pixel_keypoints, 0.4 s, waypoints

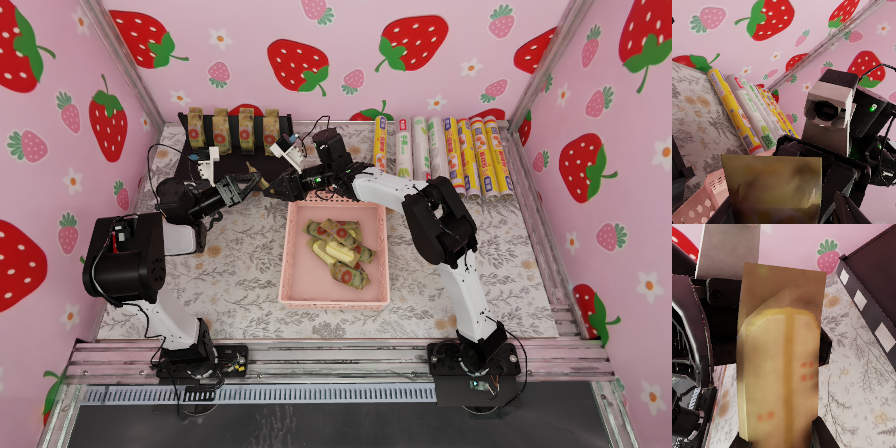R -160 -82 898, -96 23 17, 8 -37 93, 31. L -195 -110 879, 83 -50 25, 33 8 -94, 55. Camera 889, -1 -51 -86

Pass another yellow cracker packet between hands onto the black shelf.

R481431500432453504437447496 L374465506421426512418429501
